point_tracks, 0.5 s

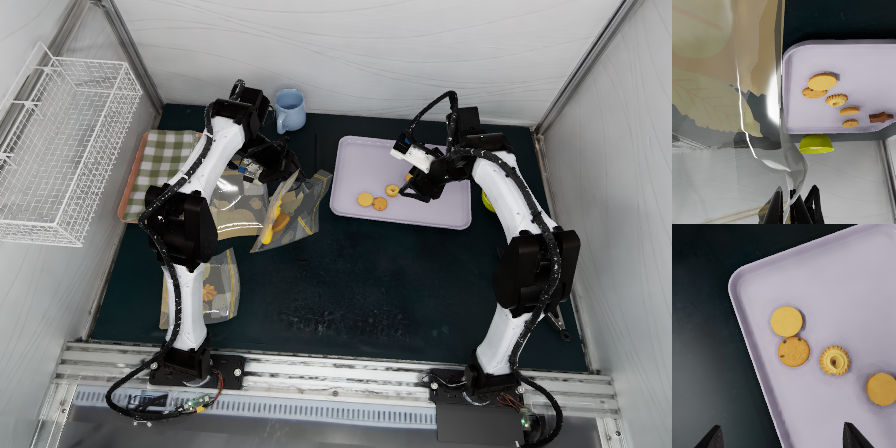R 171 -97 949, -53 16 83, 46 -77 44, 60. L -83 -107 950, 65 42 63, 13 -88 45, 3. Camera 961, 2 -47 -88
0: (449.0, 168.5, 0.849)
1: (403.0, 195.2, 0.932)
2: (416.1, 170.0, 0.967)
10: (260.7, 150.5, 0.873)
11: (301.3, 173.8, 0.955)
12: (299.5, 182.2, 0.944)

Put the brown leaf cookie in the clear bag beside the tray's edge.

0: (468.3, 166.4, 0.889)
1: (421.4, 184.9, 0.978)
2: (438.0, 164.8, 1.008)
10: (259.2, 149.0, 0.855)
11: (302.2, 172.1, 0.933)
12: (300.6, 179.6, 0.925)
